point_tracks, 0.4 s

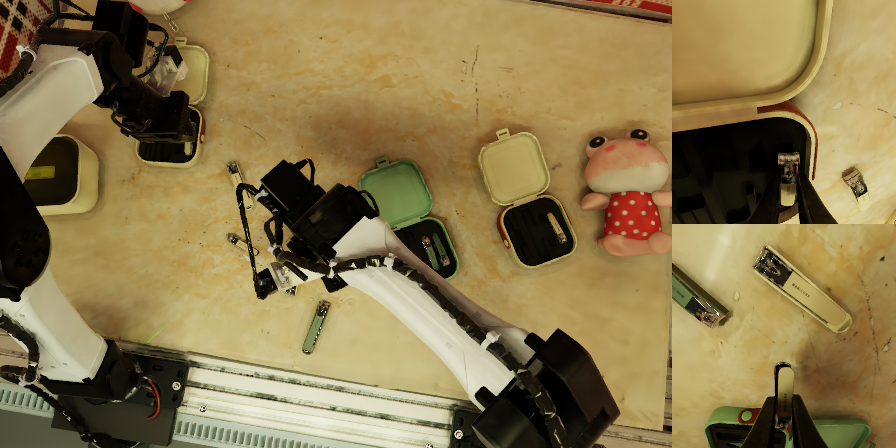R 1 50 691, 3 20 98, -43 -88 19, 11. L -251 -148 760, 26 21 94, 96 2 -27, 11. Camera 750, 0 -18 -98
0: (334.1, 244.7, 0.574)
1: (340.8, 266.1, 0.689)
2: (332.1, 248.0, 0.694)
10: (138.0, 102.5, 0.647)
11: (194.0, 135.3, 0.756)
12: (177.9, 135.8, 0.764)

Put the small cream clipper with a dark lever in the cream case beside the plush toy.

0: (432.3, 236.5, 0.558)
1: (416.4, 248.5, 0.677)
2: (418.3, 235.2, 0.679)
10: (138.4, 104.9, 0.652)
11: (191.1, 137.5, 0.763)
12: (180.6, 137.8, 0.768)
